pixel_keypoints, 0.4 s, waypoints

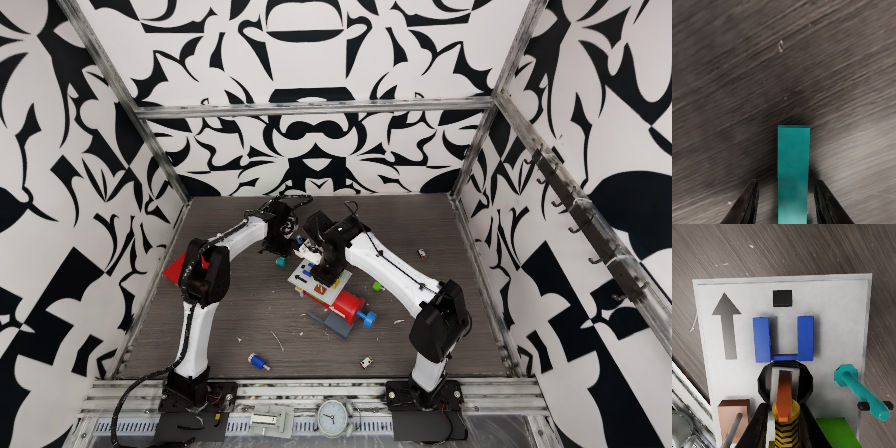R -31 147 815, -21 51 83, 54 -65 53, 20. L -188 105 1081, 10 47 88, 90 34 -28, 37. Camera 921, -2 -62 -78

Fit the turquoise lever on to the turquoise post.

R501545461488580471495567465 L441522496458548494442537497
